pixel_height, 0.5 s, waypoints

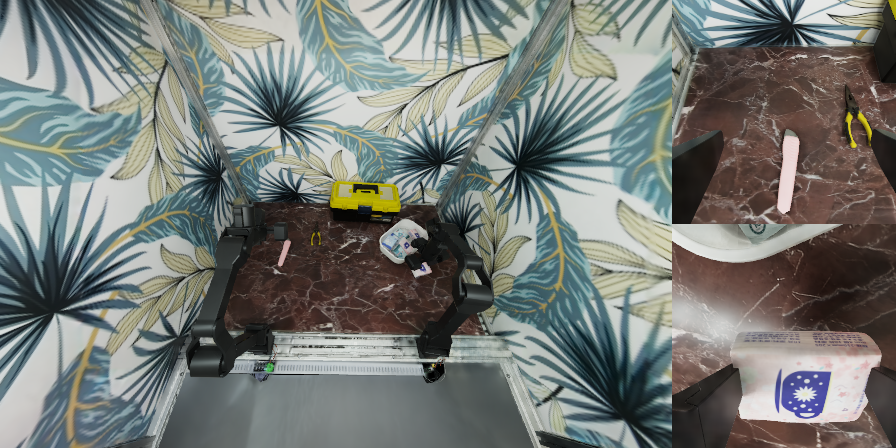R 382 811 391, -5 99 -9, 94 8 32, 66. L -255 605 454, 3 64 76, 100 -2 -3, 86. Camera 891, 1 79 61, 100 -1 0

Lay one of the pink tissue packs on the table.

R423274072490508488499 L268227286500500500501
